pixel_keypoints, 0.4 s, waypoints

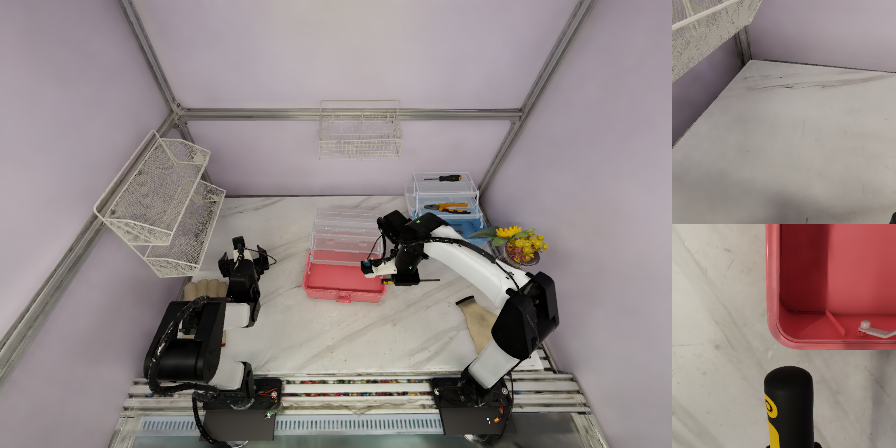R 178 163 797, -4 62 78, 0 -78 62, 14. L -300 91 884, -36 -54 76, 93 -20 30, 92. Camera 877, 1 -63 -78

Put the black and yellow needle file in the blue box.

R588488594576521604574510591 L412581500
